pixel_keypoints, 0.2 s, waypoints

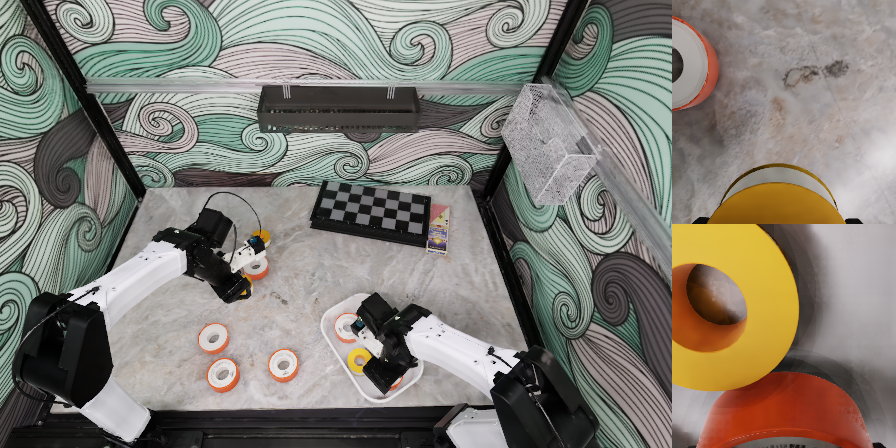R 117 334 835, -3 63 78, 73 -51 45, 68. L -231 150 888, 25 46 85, 65 57 -50, 57. Camera 888, 1 -64 -77

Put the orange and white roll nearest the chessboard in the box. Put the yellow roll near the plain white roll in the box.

R560694507537746502567700508 L394570488426611493412583487
